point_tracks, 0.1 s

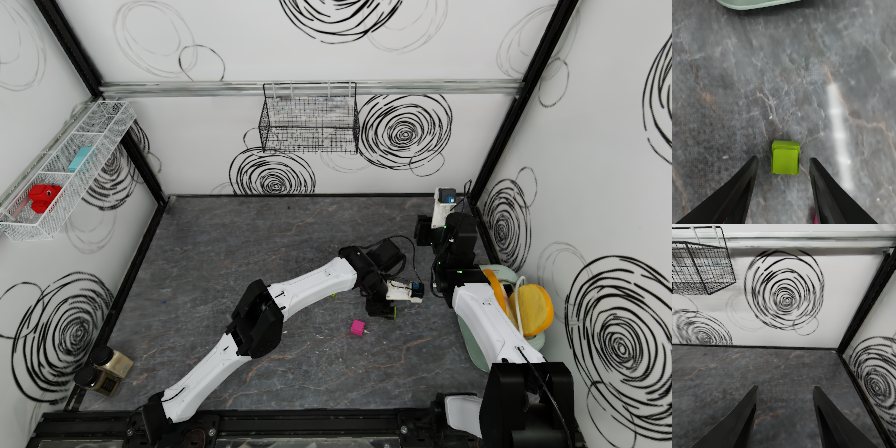R 238 -26 826, -2 -59 81, 100 -1 2, 56. L 148 229 904, 45 62 64, -14 76 -63, 56. Camera 881, 1 -64 -77
0: (444.5, 244.1, 0.729)
1: (415.8, 213.8, 0.825)
2: (446.1, 213.6, 0.826)
10: (373.7, 285.4, 0.827)
11: (389.4, 320.3, 0.880)
12: (390.6, 295.0, 0.928)

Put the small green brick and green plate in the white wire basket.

0: (444.5, 244.1, 0.729)
1: (415.8, 213.8, 0.825)
2: (446.0, 213.6, 0.826)
10: (372.0, 285.8, 0.830)
11: (387.5, 321.1, 0.882)
12: (389.1, 296.0, 0.930)
